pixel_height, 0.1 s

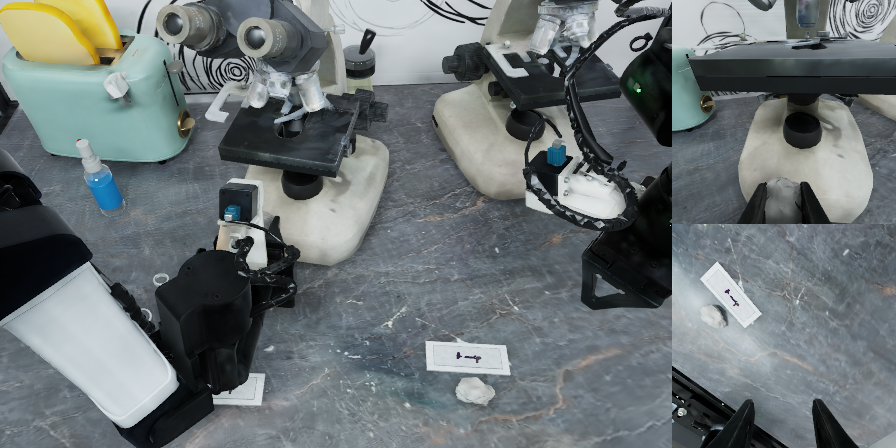R 247 410 286, -12 99 10, 68 1 74, 45. L -90 453 398, 12 11 99, 99 2 -12, 22. Camera 553, -1 75 66, 100 2 0

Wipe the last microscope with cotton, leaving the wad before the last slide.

R605282143500500500499 L264212102503501498493
